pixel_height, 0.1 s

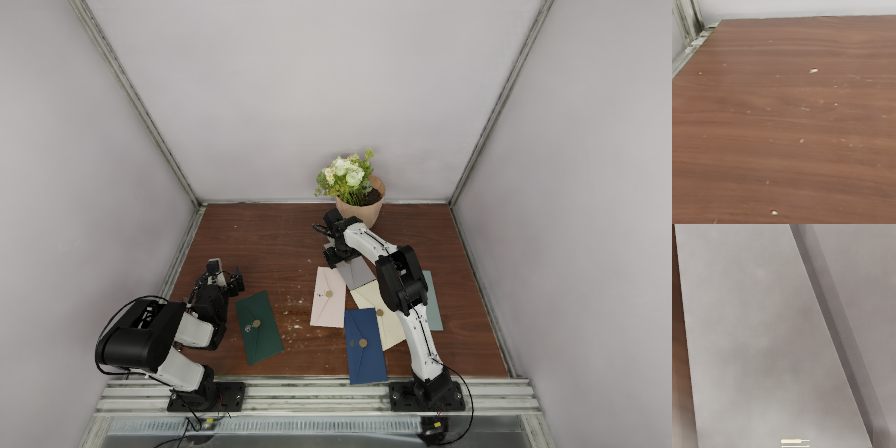R 18 869 536, -2 99 16, 89 -6 45, 79. L -387 808 456, -23 23 95, 97 9 21, 91. Camera 903, 0 77 63, 100 1 0

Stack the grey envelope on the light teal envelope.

R343263019500501500501 L223271095
